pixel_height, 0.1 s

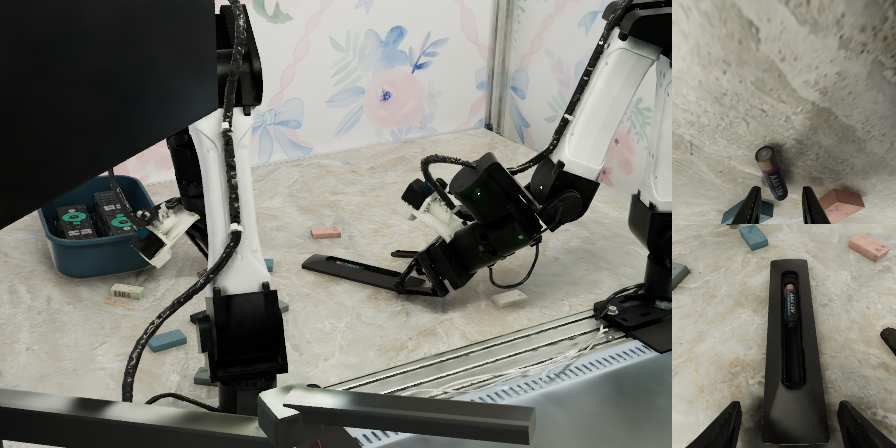R 116 616 1229, -71 60 37, 47 1 88, 64. L -161 618 1288, 15 98 14, -63 -1 78, 24. Camera 639, 1 40 92, 100 -1 0

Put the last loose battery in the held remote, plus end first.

R418280016500500498501 L218260017499500500499
